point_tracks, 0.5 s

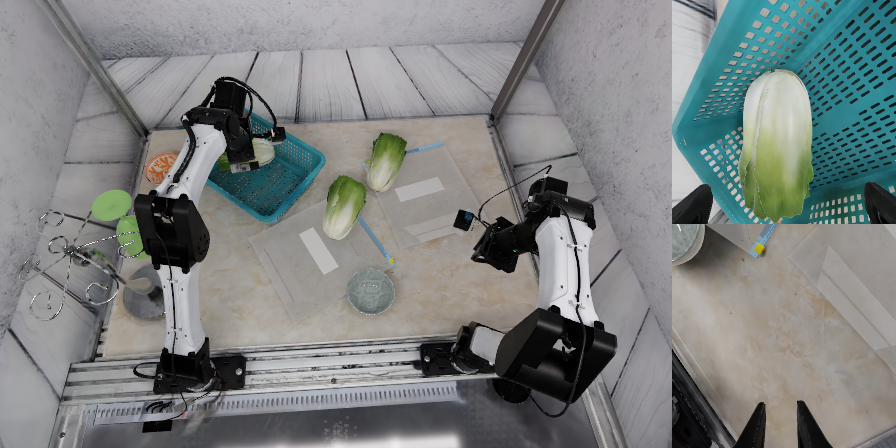R 318 66 809, -30 31 90, 44 -79 42, 23. L -238 -204 970, 1 -1 100, 18 98 0, 96. Camera 912, 0 -46 -89
0: (519.0, 239.0, 0.701)
1: (475.7, 261.6, 0.800)
2: (481.0, 245.7, 0.818)
10: (234.4, 137.4, 0.850)
11: (251.0, 169.1, 0.971)
12: (243.3, 126.6, 0.970)

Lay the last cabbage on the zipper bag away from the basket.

0: (519.0, 238.9, 0.701)
1: (475.5, 261.7, 0.800)
2: (481.0, 245.5, 0.818)
10: (232.1, 140.6, 0.881)
11: (248.1, 170.7, 1.002)
12: (243.4, 128.9, 1.000)
